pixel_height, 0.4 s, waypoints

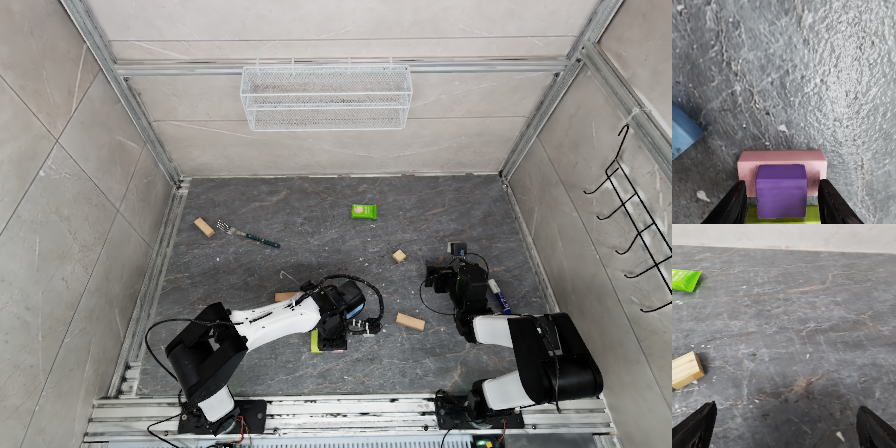R 311 901 462, -5 46 89, 100 -2 6, 93. L 3 929 262, 15 99 -1, 1 -1 -100, 45. Camera 964, 0 83 55, 100 0 0

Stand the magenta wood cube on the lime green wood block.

R445263064500500500500 L329315083501500499501
